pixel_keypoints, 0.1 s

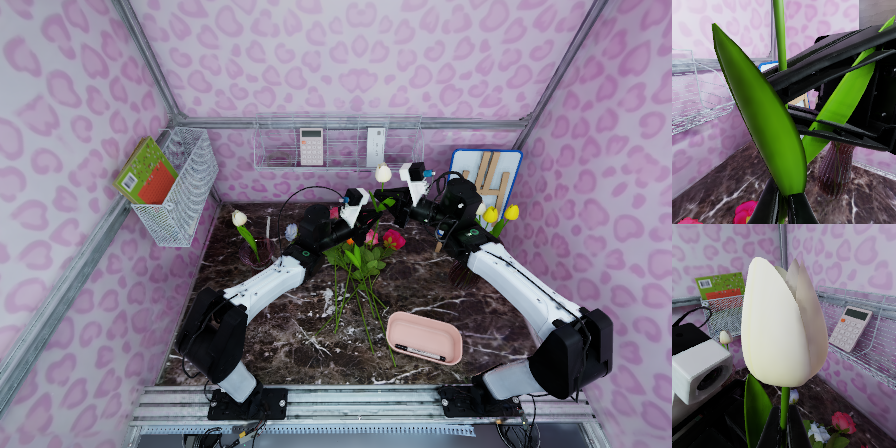R 108 -72 690, -86 -37 34, 50 -62 61, 4. L 107 -27 731, 87 -40 29, 49 64 -59, 9. Camera 885, -1 -63 -77

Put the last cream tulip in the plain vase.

R591483499542461503544456496 L501513500546493493536477507
